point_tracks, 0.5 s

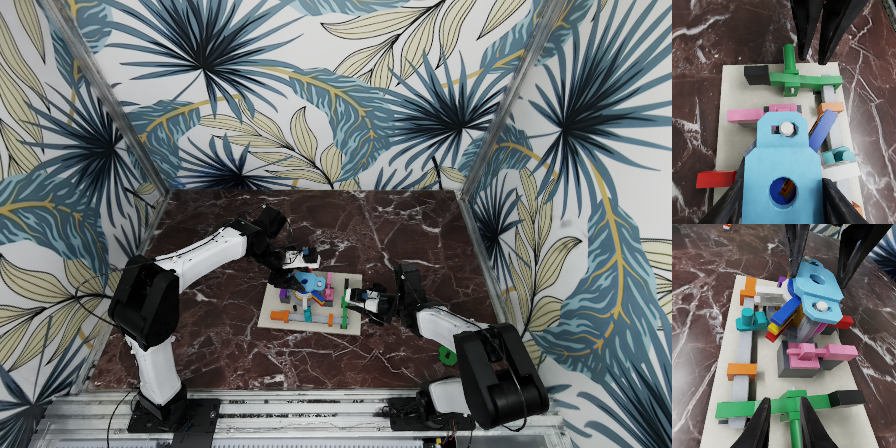R 41 215 863, -84 8 53, 15 -91 38, 22. L -91 154 874, 61 58 54, -12 74 -66, 54. Camera 890, 1 -62 -79
0: (392.2, 305.6, 0.799)
1: (349.8, 311.0, 0.855)
2: (351.9, 295.4, 0.871)
10: (271.4, 257.1, 0.809)
11: (300.3, 291.6, 0.850)
12: (305.4, 268.6, 0.898)

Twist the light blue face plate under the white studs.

0: (392.1, 305.5, 0.799)
1: (349.8, 311.1, 0.855)
2: (351.9, 295.3, 0.871)
10: (269.1, 261.7, 0.801)
11: (298.1, 293.0, 0.853)
12: (301.9, 273.4, 0.891)
